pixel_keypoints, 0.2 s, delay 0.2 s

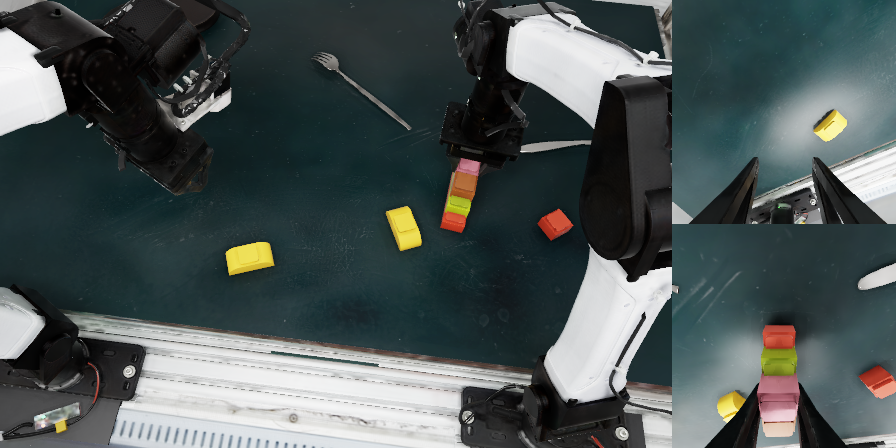R 191 -84 767, 0 46 89, 96 24 -13, 31. L -193 -67 667, 10 31 95, 80 54 -26, 54. Camera 700, 1 -45 -89

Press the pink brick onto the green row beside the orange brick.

R651333503624412500638416505 L305352500367443501328400499
